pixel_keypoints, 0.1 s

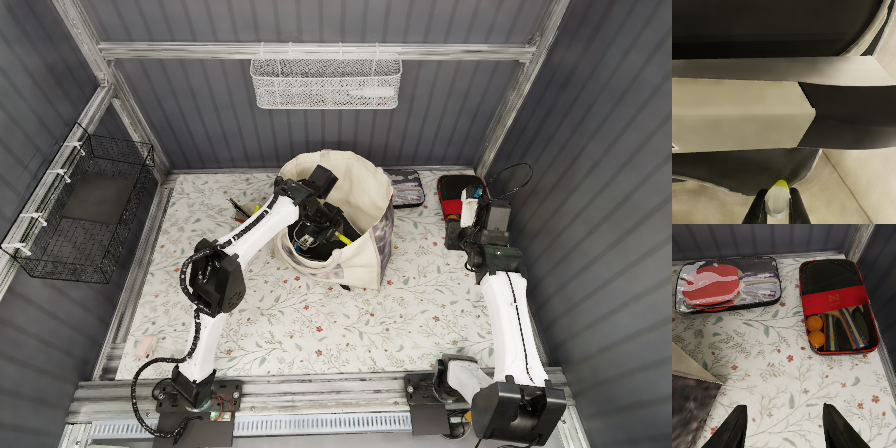R 304 9 874, 4 -24 97, 100 5 -2, 49. L 5 29 986, 44 42 79, 56 -82 12, 11. Camera 970, 1 -57 -82

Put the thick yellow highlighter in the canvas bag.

R639526500607504500638506500 L481487498503512498499520499
